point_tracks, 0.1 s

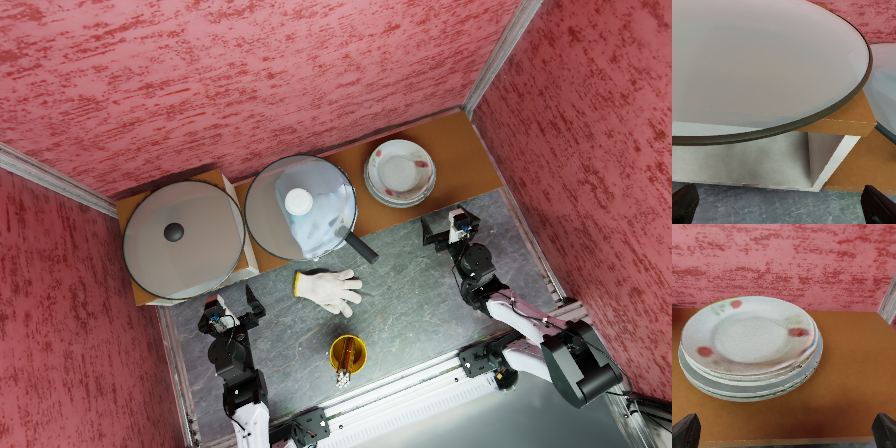R 292 -24 944, -27 -84 47, 95 -30 1, 98. L -271 187 867, -33 -74 59, 92 -39 3, 99. Camera 1064, -1 -26 -97
0: (461.2, 253.6, 0.888)
1: (421.5, 221.8, 0.944)
2: (462.2, 208.9, 0.945)
10: (236.7, 342.0, 0.797)
11: (250.9, 288.3, 0.869)
12: (207.4, 306.8, 0.866)

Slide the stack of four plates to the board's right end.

0: (453.9, 248.3, 0.875)
1: (415.4, 218.1, 0.946)
2: (457.2, 204.8, 0.937)
10: (227.7, 344.1, 0.752)
11: (245.5, 289.4, 0.834)
12: (199.8, 308.4, 0.829)
